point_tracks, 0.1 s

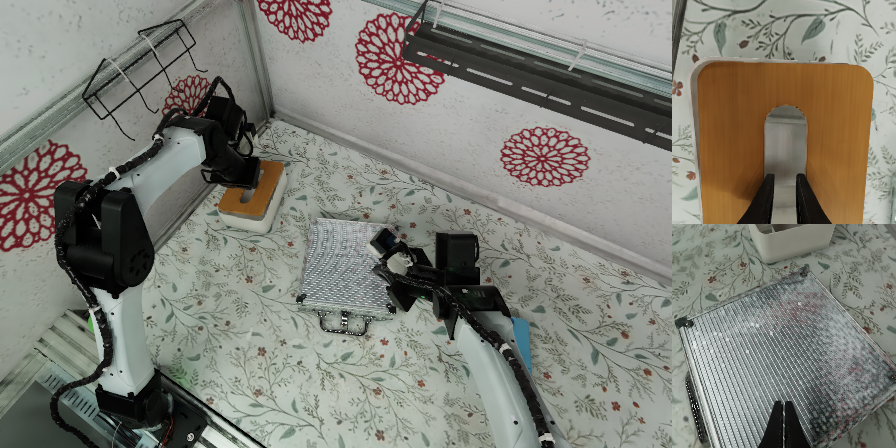R 86 93 696, -61 -7 79, 61 -69 40, 0. L -204 -97 841, 18 24 95, 97 13 -22, 17. Camera 764, -1 -49 -87
0: (429.2, 283.8, 0.601)
1: (376.9, 274.9, 0.692)
2: (382.5, 267.4, 0.700)
10: (226.8, 162.6, 0.726)
11: (257.8, 184.1, 0.837)
12: (243.6, 182.4, 0.845)

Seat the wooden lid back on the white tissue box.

10: (226.3, 164.7, 0.735)
11: (258.9, 185.6, 0.846)
12: (237.9, 182.4, 0.856)
